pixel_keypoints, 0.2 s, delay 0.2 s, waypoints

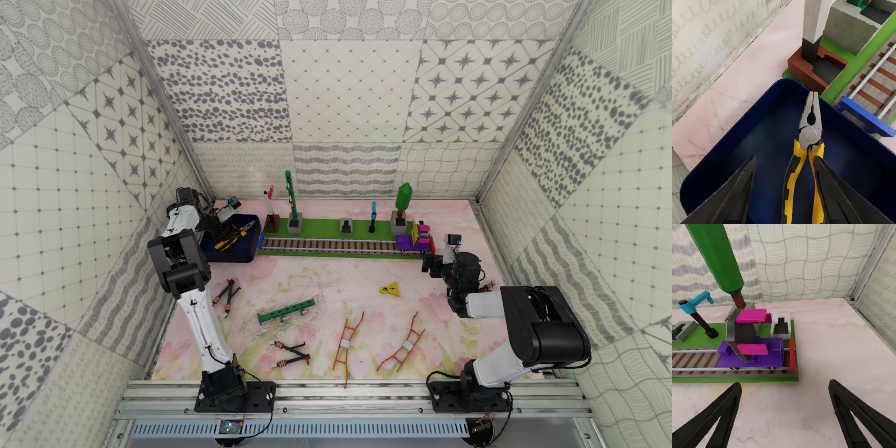R 342 99 938, -2 -45 89, 100 3 4, 92. L -380 11 1046, 39 14 91, 65 65 -38, 60. Camera 878, 0 -64 -76

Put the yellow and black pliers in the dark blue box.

R616578500 L371500490404519485393495492
